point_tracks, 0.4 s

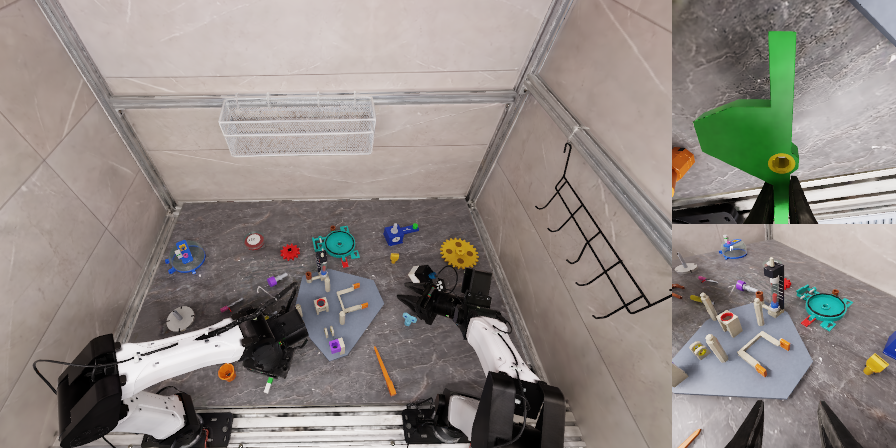R 184 180 834, -74 -14 66, 58 -64 52, 39. L -153 354 780, -1 62 79, 97 20 -14, 9. Camera 896, -1 -64 -77
0: (450.2, 306.1, 0.755)
1: (400.5, 300.6, 0.819)
2: (410.8, 283.9, 0.849)
10: (266.4, 352.8, 0.686)
11: (279.9, 368.7, 0.778)
12: (268.7, 365.5, 0.782)

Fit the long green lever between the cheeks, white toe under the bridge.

0: (450.2, 306.0, 0.755)
1: (400.4, 300.7, 0.818)
2: (410.9, 283.7, 0.849)
10: (279.0, 342.9, 0.649)
11: (298.1, 338.4, 0.762)
12: (291.9, 333.0, 0.767)
